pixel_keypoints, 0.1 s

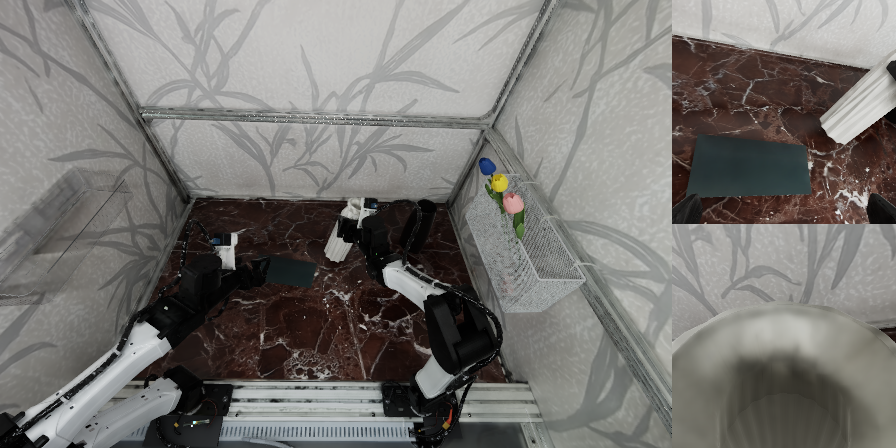R 51 -15 872, -30 -52 80, 92 7 39, 79. L -228 101 734, 34 -35 87, 93 -5 -38, 93. Camera 865, 3 -63 -78

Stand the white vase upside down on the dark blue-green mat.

R530523464507481462525489458 L389589500436544481407554501
